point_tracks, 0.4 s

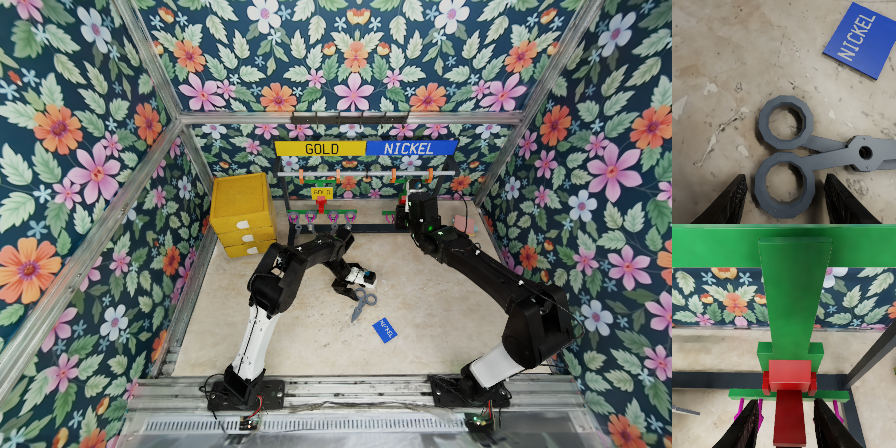R 218 -49 864, -4 -40 92, 100 -2 3, 40. L 77 230 934, 55 74 39, -48 66 -57, 52. Camera 886, 0 -63 -77
0: (416.7, 223.4, 0.754)
1: (395.5, 208.5, 0.863)
2: (414.4, 208.2, 0.865)
10: (339.5, 267.7, 0.887)
11: (353.9, 300.2, 0.913)
12: (363.2, 283.1, 0.954)

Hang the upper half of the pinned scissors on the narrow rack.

0: (416.7, 223.1, 0.754)
1: (396.0, 208.1, 0.863)
2: (413.8, 207.8, 0.865)
10: (339.5, 267.7, 0.887)
11: (354.0, 300.0, 0.913)
12: (363.1, 283.3, 0.954)
